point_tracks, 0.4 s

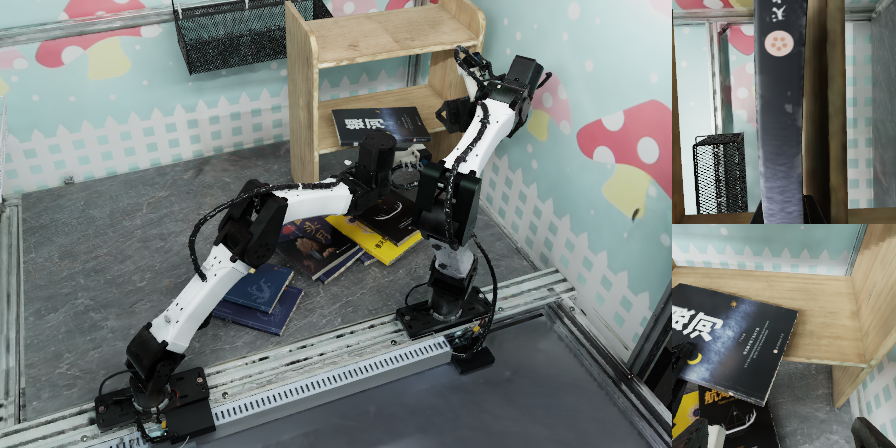R 257 -242 1317, -40 -20 90, 90 -27 34, 79. L 96 -198 1411, 6 -63 77, -5 77 64, 13. Camera 1018, 1 -75 -66
0: (492.0, 112.3, 1.210)
1: (437.2, 115.2, 1.300)
2: (475.9, 105.4, 1.334)
10: (378.0, 166.6, 1.319)
11: (377.5, 143.1, 1.422)
12: (378.9, 130.7, 1.400)

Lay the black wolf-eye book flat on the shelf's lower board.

0: (492.0, 112.3, 1.210)
1: (437.0, 115.3, 1.300)
2: (476.2, 105.4, 1.334)
10: (377.6, 165.6, 1.327)
11: (376.0, 139.2, 1.425)
12: (376.6, 131.7, 1.412)
